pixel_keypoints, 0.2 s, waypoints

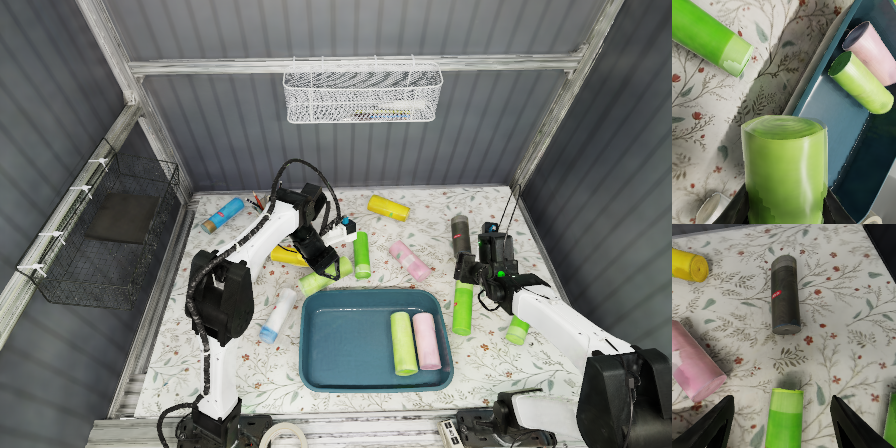R 356 104 889, 14 -9 99, 98 13 -13, 73. L -12 120 871, 45 68 58, 48 36 -80, 40. Camera 893, -2 -63 -78

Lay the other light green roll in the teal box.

R646577500618577500653585493 L485544472514585500501575482
